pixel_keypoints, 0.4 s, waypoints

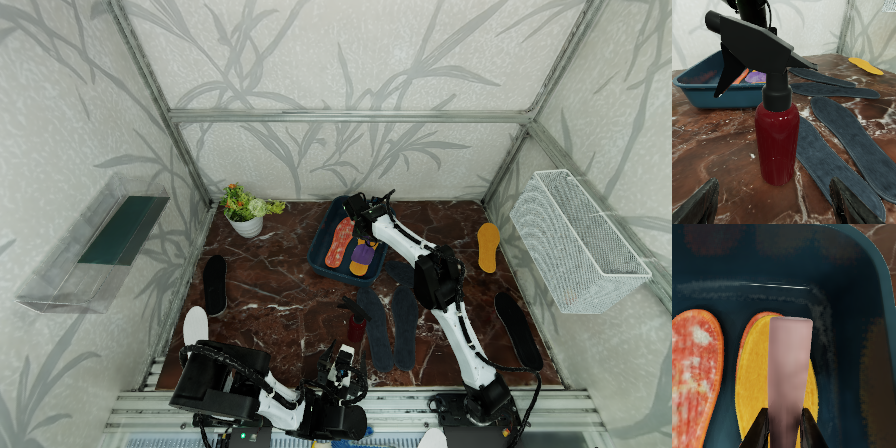R 125 33 1047, 21 14 97, 95 21 -23, 21. L 32 328 759, 32 -59 74, 94 26 -20, 74. Camera 889, 0 -64 -77

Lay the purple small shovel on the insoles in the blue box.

R530509514528513512536516515 L497759499531699498495678501
